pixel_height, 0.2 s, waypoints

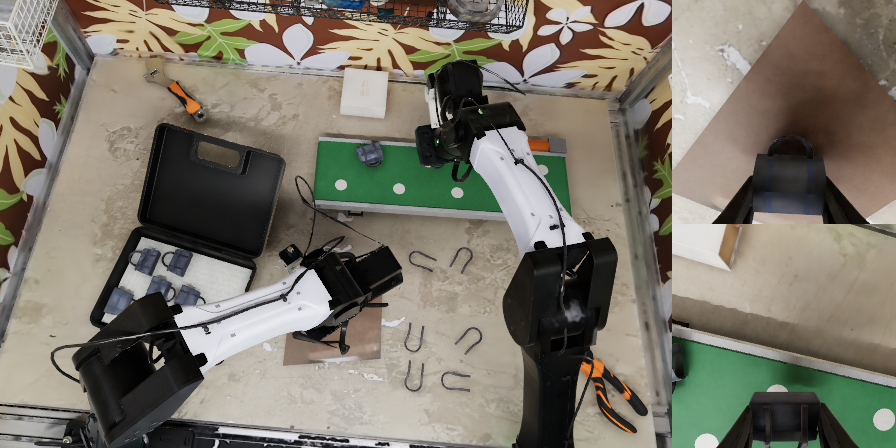R 192 787 462, -4 91 40, 98 -4 17, 44. L -5 841 171, -6 100 8, 80 0 59, 45. Camera 875, 1 93 37, 100 -1 0

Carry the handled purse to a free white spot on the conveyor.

R431153066497498503490 L325315022499502502489
